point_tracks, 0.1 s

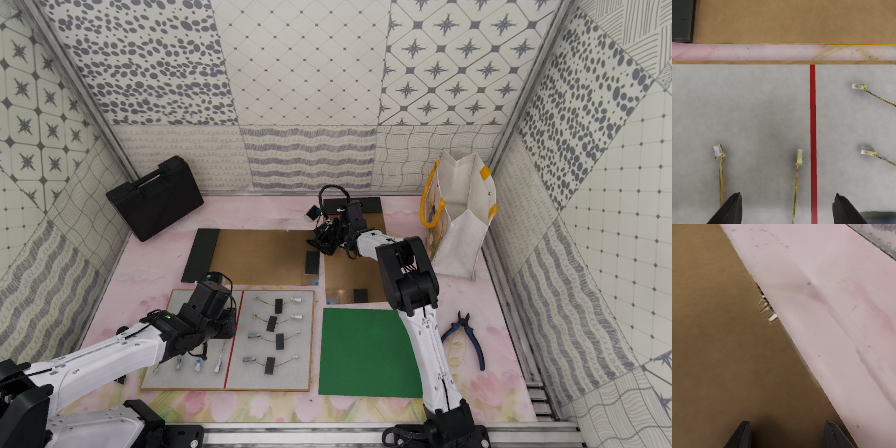R -69 39 1106, -74 3 67, 46 -70 55, 42. L -282 233 879, 0 10 99, 100 1 0, 52. Camera 896, 0 -63 -77
0: (342.9, 236.3, 1.026)
1: (309.0, 243.8, 1.090)
2: (318.7, 229.7, 1.123)
10: (204.7, 326.9, 0.760)
11: (236.9, 318.0, 0.879)
12: (208.1, 317.6, 0.879)

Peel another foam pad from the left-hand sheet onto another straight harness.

0: (343.3, 239.4, 1.032)
1: (310.0, 247.5, 1.097)
2: (320.0, 233.7, 1.131)
10: (223.7, 313.2, 0.774)
11: (253.4, 302.8, 0.894)
12: (223.8, 303.7, 0.894)
